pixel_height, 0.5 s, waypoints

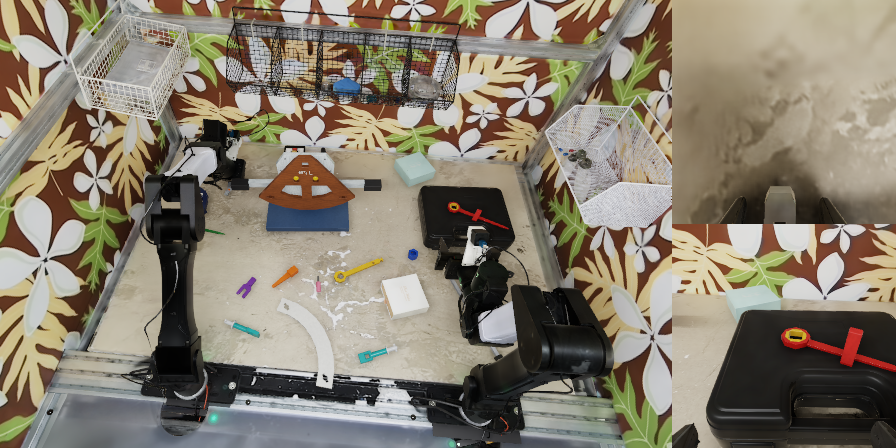R 330 776 487, 2 20 98, 100 -2 -2, 95. L -284 862 777, 9 86 50, 98 0 -18, 42. Camera 876, 2 82 57, 100 -3 0

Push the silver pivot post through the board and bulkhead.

R461243101 L228179045518500497501
